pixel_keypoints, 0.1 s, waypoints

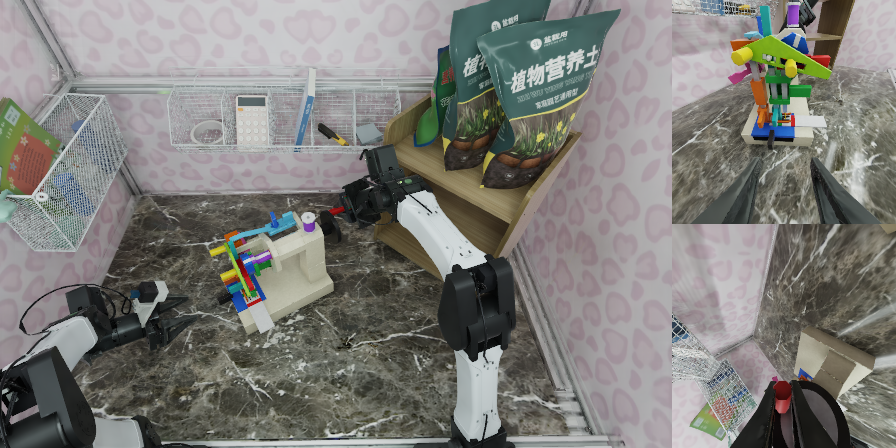R 10 -35 908, -57 11 81, 37 92 13, 16. L -322 183 827, 80 -21 56, 54 65 -54, 49. Camera 879, -1 -64 -77

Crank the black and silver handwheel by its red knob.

R542468468507472474511489472 L291656499358646497346607501
